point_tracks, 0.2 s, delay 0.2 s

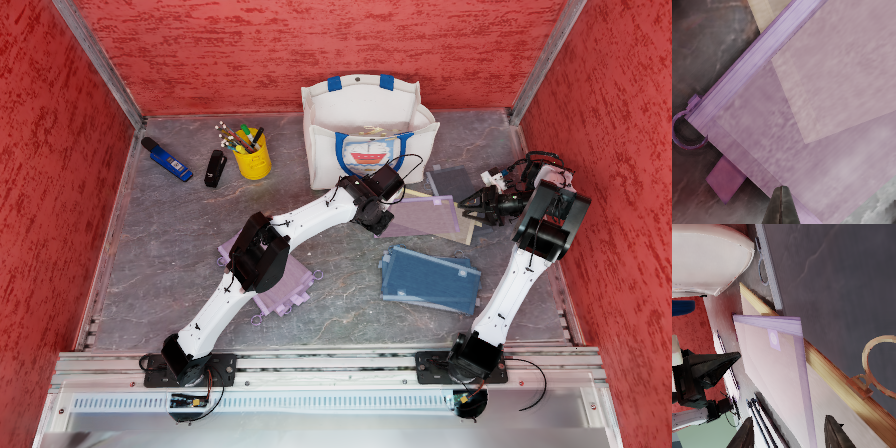R 340 -38 1080, -84 9 54, 50 51 70, 41. L 104 -6 1085, 24 21 95, 75 58 -32, 0. Camera 982, -1 -47 -88
0: (513.9, 204.0, 1.016)
1: (461.7, 203.1, 1.059)
2: (468.3, 215.5, 1.102)
10: (367.9, 210.6, 0.972)
11: (378.2, 223.9, 1.082)
12: (372.3, 219.5, 1.089)

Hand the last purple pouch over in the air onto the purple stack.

0: (512.7, 202.2, 1.011)
1: (460.3, 201.4, 1.054)
2: (467.0, 213.5, 1.098)
10: (366.2, 214.0, 0.985)
11: (376.4, 226.5, 1.095)
12: (370.6, 222.2, 1.102)
